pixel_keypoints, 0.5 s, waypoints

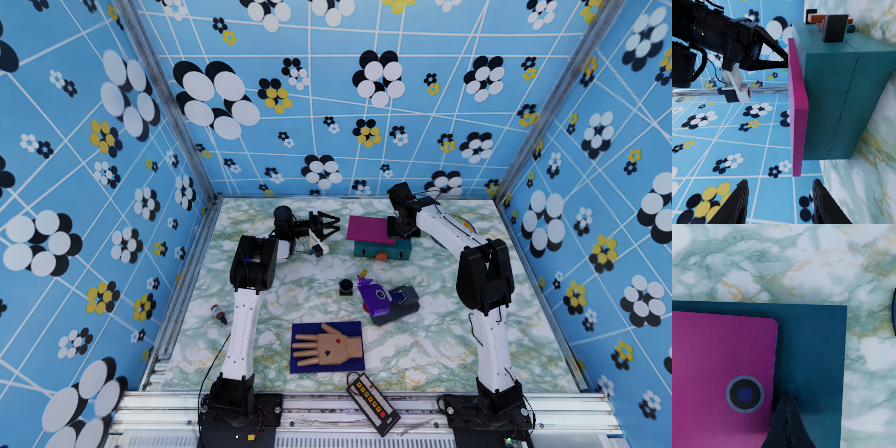R 213 32 1014, 4 28 96, 100 4 -5, 0. L 0 2 1034, 99 -12 8, 1 62 78, 45. Camera 883, 0 -64 -77

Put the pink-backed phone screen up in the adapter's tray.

R566499503557514503563514503 L464510509499514512499494505
